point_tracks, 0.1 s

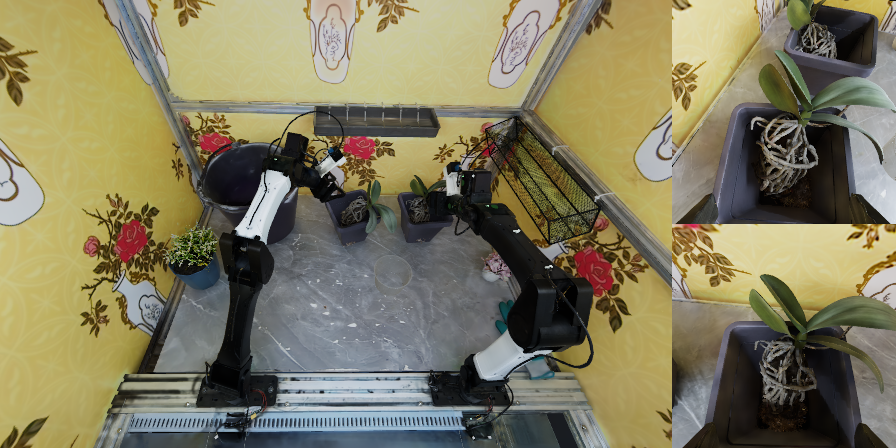R 326 -78 870, -10 -24 96, 99 -8 9, 73. L 3 -118 876, 75 15 65, 38 70 -60, 72. Camera 857, 2 -65 -76
0: (460.8, 205.9, 0.755)
1: (425.8, 200.0, 0.866)
2: (454.4, 197.9, 0.874)
10: (305.7, 176.7, 0.798)
11: (342.7, 195.9, 0.848)
12: (331.4, 177.6, 0.903)

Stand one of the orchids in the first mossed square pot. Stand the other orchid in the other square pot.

10: (306.0, 177.5, 0.803)
11: (342.7, 196.7, 0.853)
12: (331.3, 178.5, 0.909)
